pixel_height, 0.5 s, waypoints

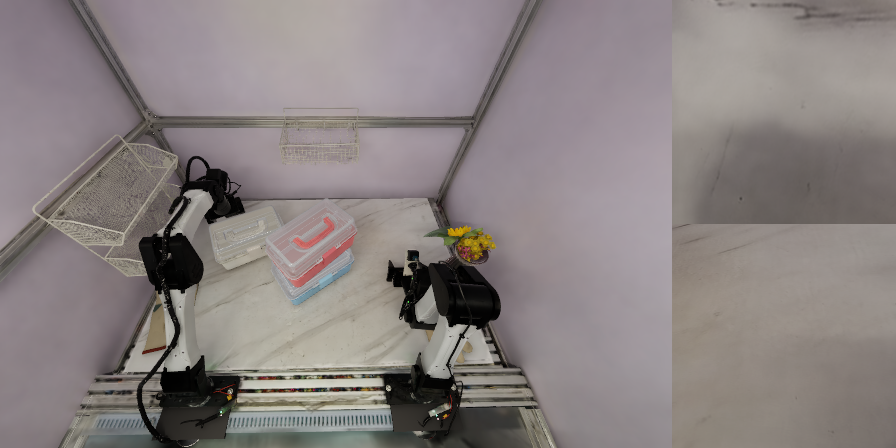R 256 769 438, -1 35 94, 100 0 1, 91. L -425 695 612, -21 90 38, 89 1 46, 87. Camera 801, 1 77 63, 100 -1 0

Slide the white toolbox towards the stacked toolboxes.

R402264033500499500501 L224224105494483495501
